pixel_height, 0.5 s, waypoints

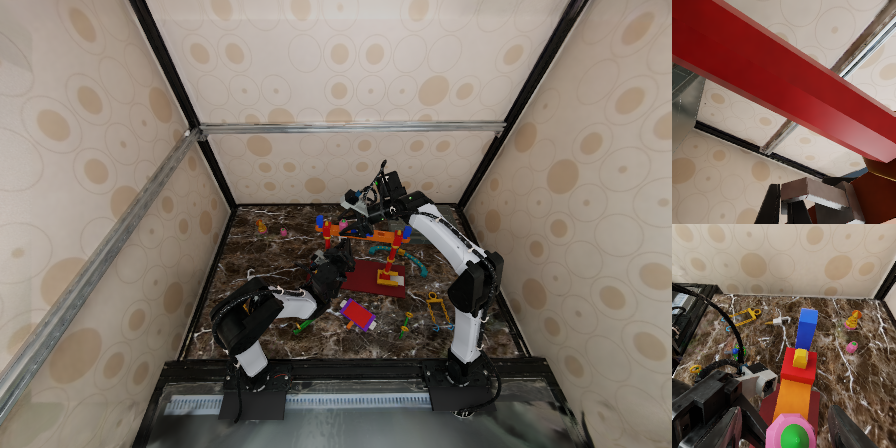R 23 588 492, -89 44 -4, -5 0 100, 54. L 37 666 486, 31 -6 95, -49 -86 11, 4. Camera 897, 0 76 65, 100 0 0

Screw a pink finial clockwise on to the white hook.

R343225310500501499479 L346241231500500500496
